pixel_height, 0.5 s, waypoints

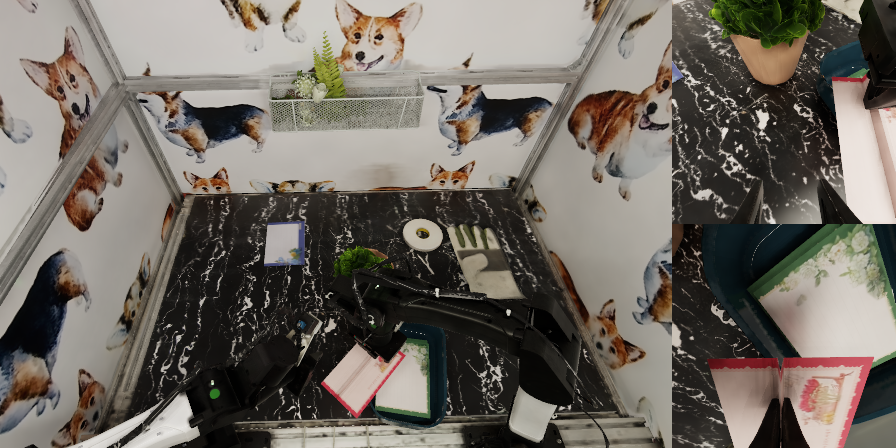R 80 780 292, 1 100 -3, 74 -3 -67, 2. L -59 749 281, 49 64 60, 78 -1 -62, 41. Camera 894, 0 77 64, 100 1 0

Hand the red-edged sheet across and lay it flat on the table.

R373348115502504501498 L311361139499495502501
